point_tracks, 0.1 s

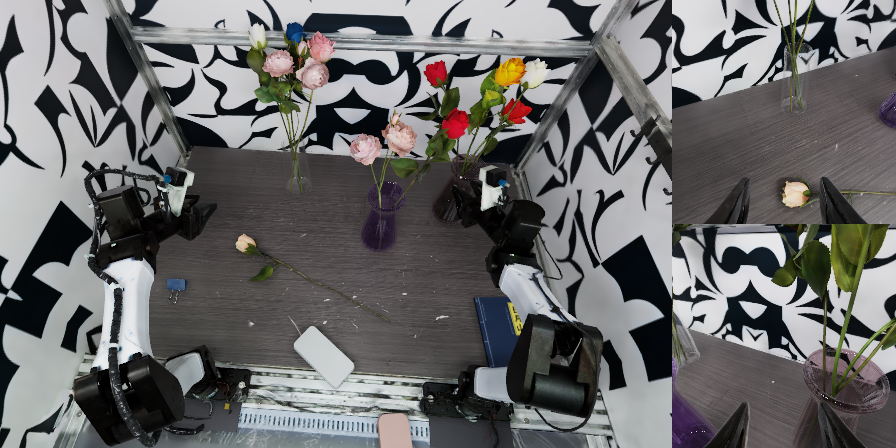R 309 -88 860, -34 -72 61, 94 -30 17, 46. L -302 -47 817, 44 -44 78, 87 41 -26, 46. Camera 928, 1 -54 -84
0: (495.4, 223.4, 0.787)
1: (452.8, 191.3, 0.855)
2: (477.0, 183.6, 0.866)
10: (159.6, 226.6, 0.723)
11: (214.6, 209.1, 0.808)
12: (192.0, 197.6, 0.825)

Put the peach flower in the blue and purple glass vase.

0: (484.9, 231.2, 0.784)
1: (441.1, 202.7, 0.859)
2: (465.1, 193.7, 0.870)
10: (159.6, 226.6, 0.723)
11: (214.6, 209.1, 0.808)
12: (192.0, 197.6, 0.826)
